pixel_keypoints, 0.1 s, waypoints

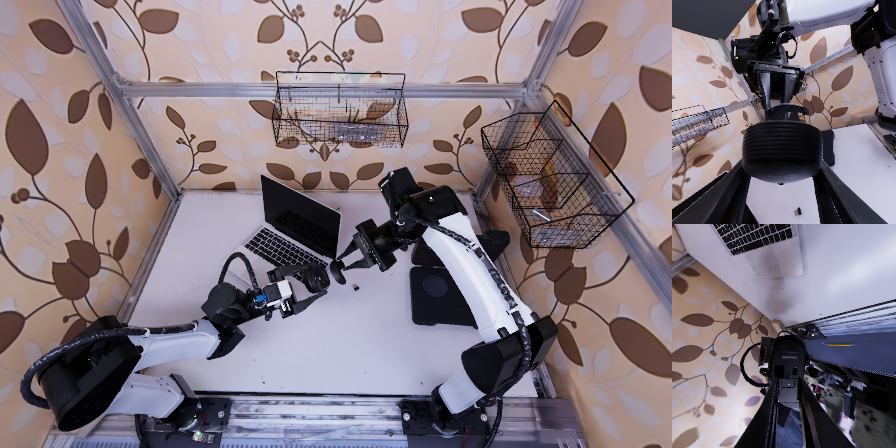R 21 79 680, -73 48 48, 50 86 -9, 17. L -43 119 696, 93 -37 -1, 37 91 -20, 57. Camera 888, -1 -63 -77

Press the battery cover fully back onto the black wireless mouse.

R543517490492545477497566475 L428614491483592496476569482
